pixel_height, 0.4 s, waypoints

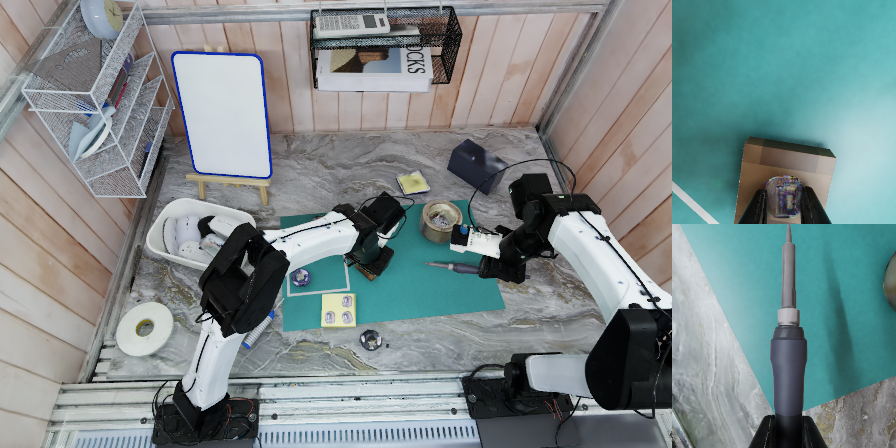R 288 749 387, -26 96 9, 31 0 95, 15. L 64 840 458, 19 96 23, 80 -1 -60, 19. Camera 871, -2 83 56, 100 2 0

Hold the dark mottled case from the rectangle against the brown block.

R485270122500500500485 L367254067501500501489
